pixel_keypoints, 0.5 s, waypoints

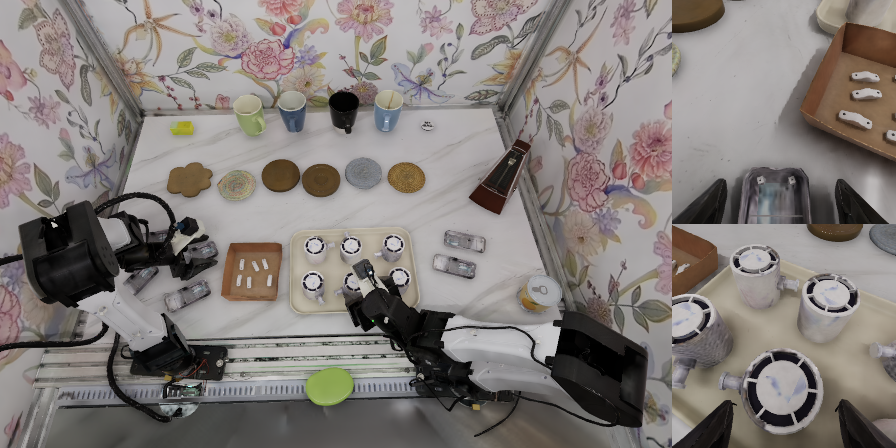R 56 149 868, -41 -30 86, 85 -47 24, 72. L -319 66 955, 75 -2 66, 44 77 -47, 70. Camera 878, 0 -50 -87

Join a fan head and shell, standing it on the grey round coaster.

R549629515504607510534577511 L324545509380563508369516511
